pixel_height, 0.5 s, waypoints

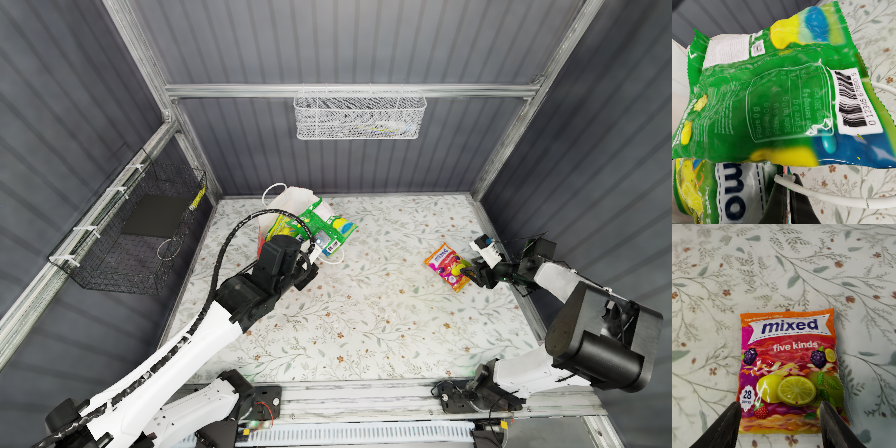R 430 710 399, -45 69 56, 79 2 61, 54. L -77 554 348, 29 57 77, 70 42 -58, 2. Camera 797, 0 78 63, 100 0 0

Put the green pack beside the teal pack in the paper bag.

R470267086500500500499 L292238264477506478498
